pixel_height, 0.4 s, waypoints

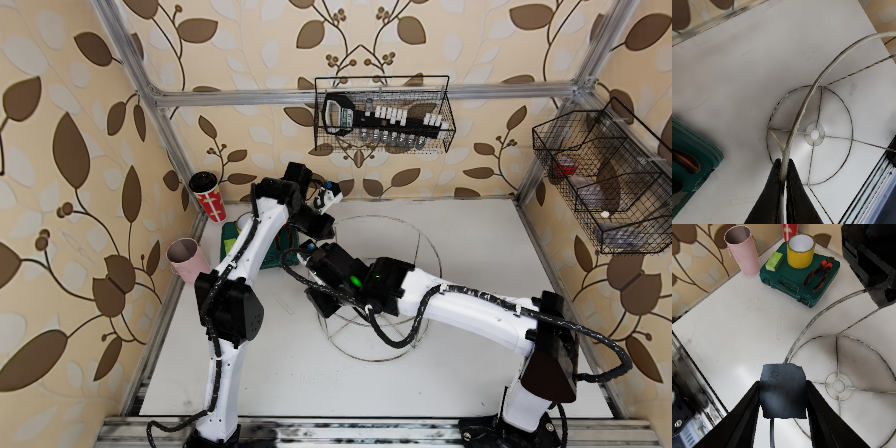R -66 658 381, -48 75 45, 72 5 69, 44. L -46 683 562, 49 85 20, 72 -26 -64, 4. Camera 879, -3 75 66, 100 4 0

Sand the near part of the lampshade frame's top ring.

R316286220499506497456 L329235196500501501496
